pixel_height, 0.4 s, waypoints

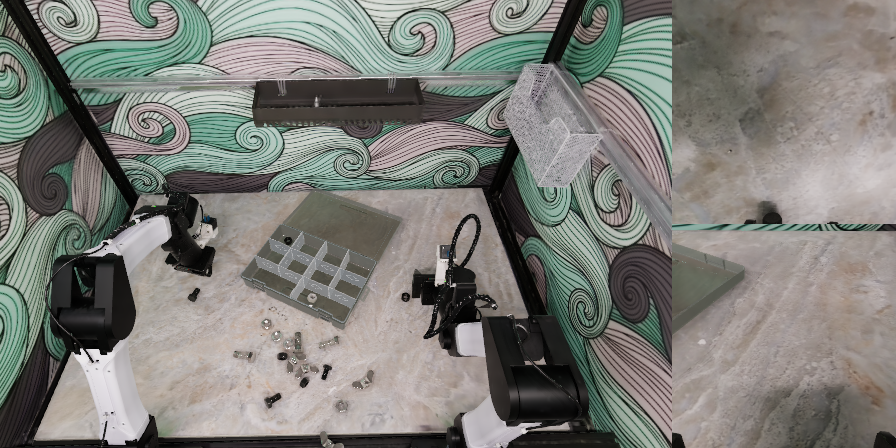R 233 805 522, 0 44 90, 100 -1 0, 93. L -354 827 548, 3 99 14, 97 1 -26, 35. Camera 881, -1 76 65, 100 2 0

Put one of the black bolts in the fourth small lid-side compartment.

R436273076500500500500 L194278057496499503501
